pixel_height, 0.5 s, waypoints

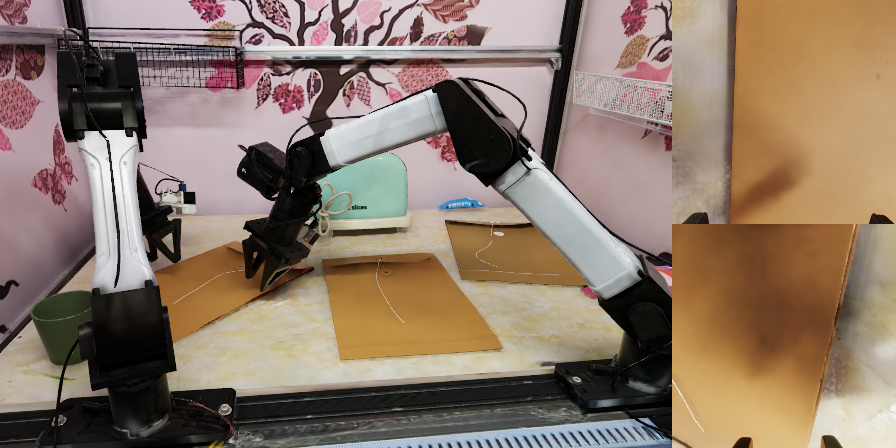R -131 355 712, -43 90 9, 74 41 -53, 33. L -331 355 807, 29 96 4, 80 -22 -56, 72. Camera 399, 0 34 94, 100 0 0

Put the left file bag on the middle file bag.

R260291015500498499501 L164267018500499500501
